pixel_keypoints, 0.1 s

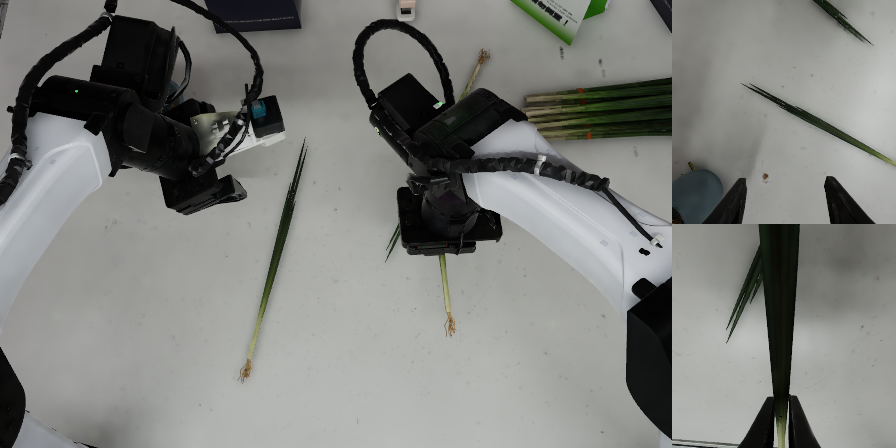R 119 23 837, 4 40 92, 100 -7 -1, 7. L -121 -60 835, 43 14 89, 28 92 -28, 57. Camera 876, -6 -35 -93

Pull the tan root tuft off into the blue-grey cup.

R631423493604499493622512488 L372457463475498447445399447
